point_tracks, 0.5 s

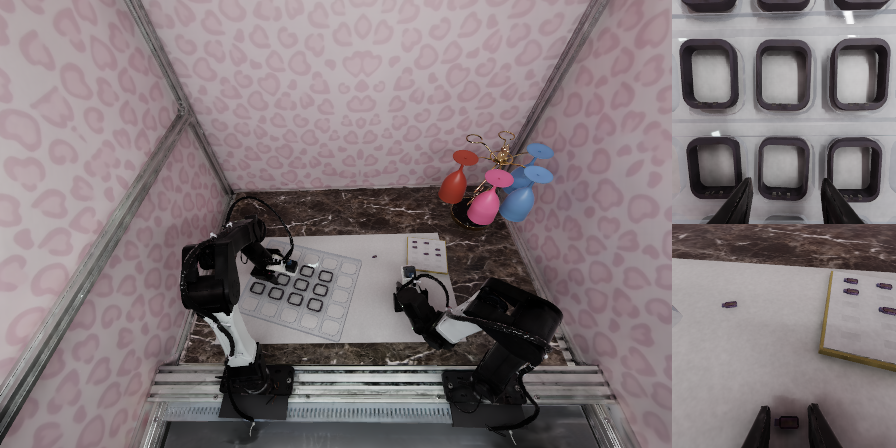R 221 200 921, -6 -38 92, 99 -14 1, 27. L -195 177 949, 36 64 68, -30 77 -57, 48. Camera 887, -5 -61 -79
0: (414.7, 308.6, 0.810)
1: (396.0, 285.7, 0.921)
2: (410.2, 283.7, 0.921)
10: (259.4, 256.2, 0.868)
11: (274.4, 285.0, 0.930)
12: (282.7, 267.5, 0.969)

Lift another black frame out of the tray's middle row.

0: (414.5, 308.8, 0.808)
1: (395.6, 285.1, 0.918)
2: (410.6, 283.3, 0.918)
10: (259.8, 256.2, 0.865)
11: (275.5, 284.4, 0.929)
12: (283.6, 266.6, 0.967)
